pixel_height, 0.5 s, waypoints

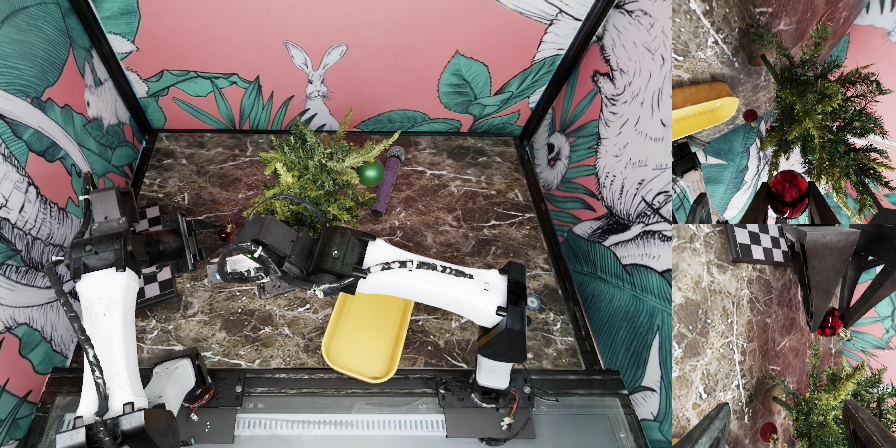R -123 652 343, -51 71 49, -12 -62 77, 79. L -202 653 383, 69 53 50, -21 -52 83, 27. Camera 924, 2 85 53, 100 -2 0

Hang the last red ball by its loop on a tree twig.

R259251281502502505501 L219235275503498501495
